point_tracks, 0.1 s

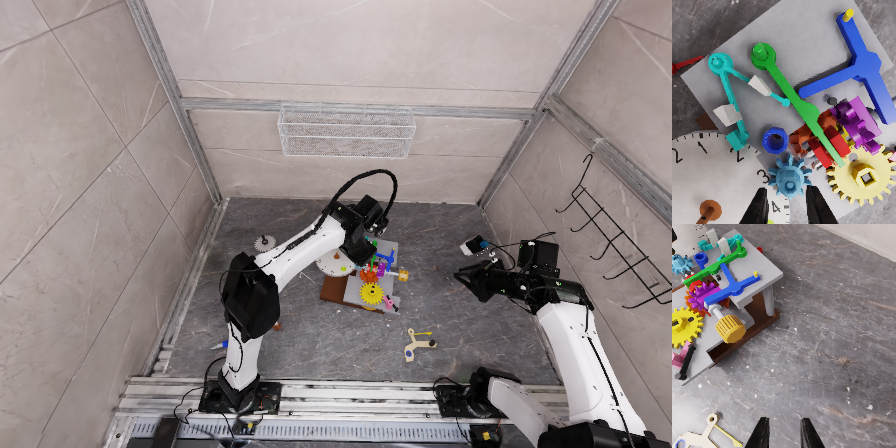R 334 134 725, -46 -1 89, 80 -45 41, 20. L 71 95 801, 22 43 88, 67 58 -46, 24. Camera 849, 3 -65 -76
0: (507.2, 283.5, 0.619)
1: (456.7, 278.1, 0.717)
2: (465.9, 270.3, 0.733)
10: (353.4, 241.1, 0.696)
11: (365.6, 261.1, 0.791)
12: (354.9, 251.6, 0.811)

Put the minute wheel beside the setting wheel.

0: (507.1, 283.6, 0.619)
1: (456.7, 278.1, 0.717)
2: (465.7, 270.4, 0.733)
10: (338.1, 236.0, 0.680)
11: (351.6, 257.3, 0.776)
12: (340.4, 247.8, 0.795)
